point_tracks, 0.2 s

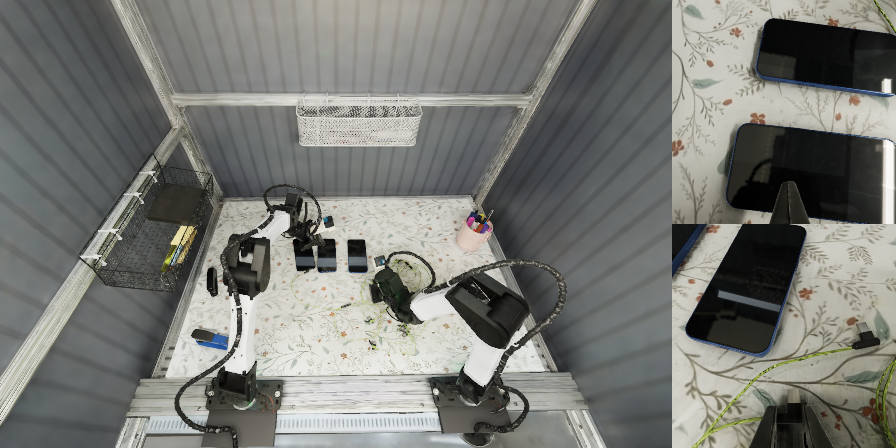R 144 201 969, -21 -16 96, 96 -21 17, 18. L -53 72 1025, 63 41 66, 16 76 -63, 0. Camera 894, -1 -63 -77
0: (390.4, 294.9, 0.853)
1: (371.8, 282.3, 0.966)
2: (381.8, 279.6, 0.972)
10: (298.9, 230.3, 0.946)
11: (322.2, 245.3, 1.019)
12: (321.5, 241.0, 1.031)

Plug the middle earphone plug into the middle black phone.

0: (385.2, 291.9, 0.827)
1: (370.1, 278.6, 0.942)
2: (375.6, 277.2, 0.944)
10: (299.2, 231.6, 0.952)
11: (322.3, 246.5, 1.025)
12: (321.7, 242.2, 1.038)
